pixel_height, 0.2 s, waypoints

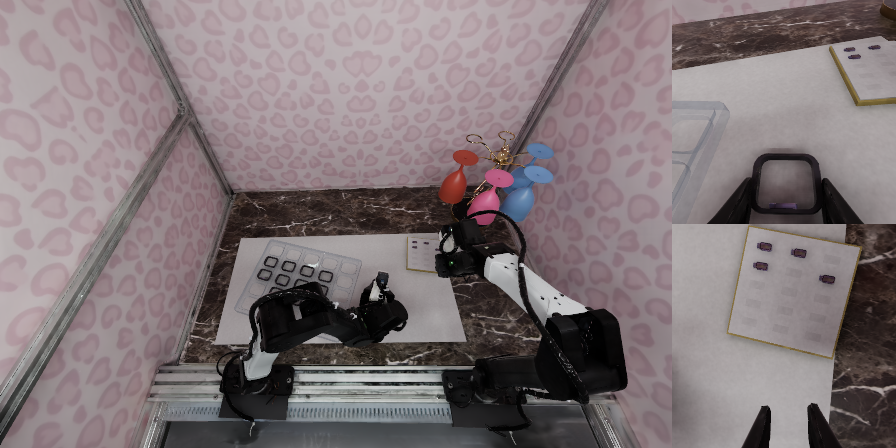R 290 785 415, -10 92 37, 99 8 8, 27. L 95 849 382, 19 44 88, 97 4 -23, 47. Camera 887, -4 79 61, 100 5 0

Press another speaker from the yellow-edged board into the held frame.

R446265109517496497503 L378292032499498498496
